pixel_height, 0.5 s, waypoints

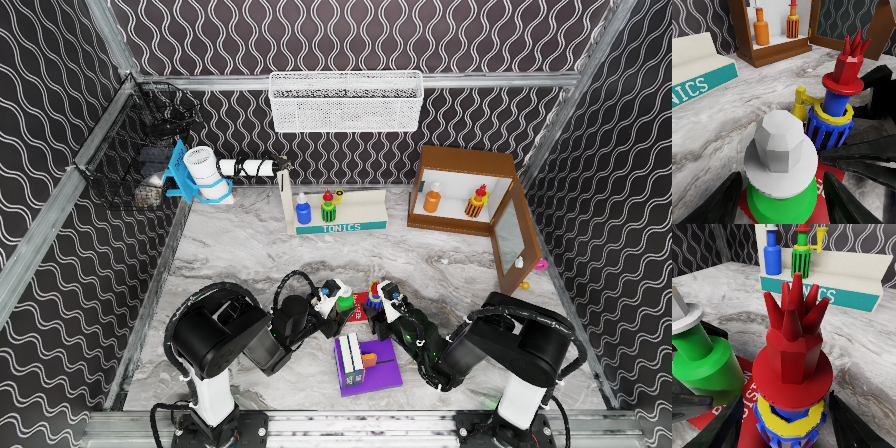R 96 828 407, -49 31 82, 86 0 51, 64. L 14 823 405, 73 31 61, 64 0 -76, 64. Camera 888, -1 78 62, 100 1 0

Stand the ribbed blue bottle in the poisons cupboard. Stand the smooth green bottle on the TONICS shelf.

R376302058500500499497 L343302063499499500497
